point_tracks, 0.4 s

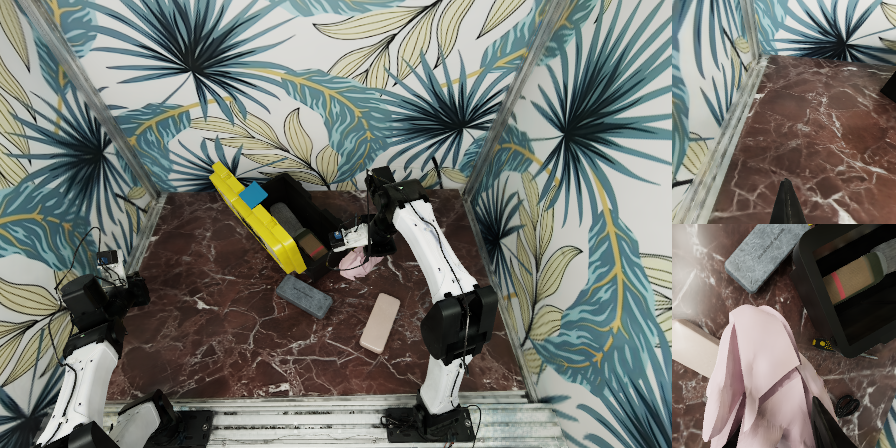R 75 63 829, -26 49 84, -22 -87 44, 35. L -500 131 829, -16 -40 90, 98 -14 11, 0. Camera 925, 0 -60 -80
0: (383.9, 226.3, 0.728)
1: (368.8, 259.4, 0.817)
2: (363.0, 239.6, 0.841)
10: (115.1, 306.2, 0.721)
11: (140.6, 275.6, 0.830)
12: (132.2, 276.8, 0.828)

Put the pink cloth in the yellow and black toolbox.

0: (373.9, 203.5, 0.714)
1: (349.0, 233.7, 0.803)
2: (352.0, 216.2, 0.827)
10: (115.1, 306.2, 0.721)
11: (140.5, 275.5, 0.830)
12: (132.1, 276.8, 0.828)
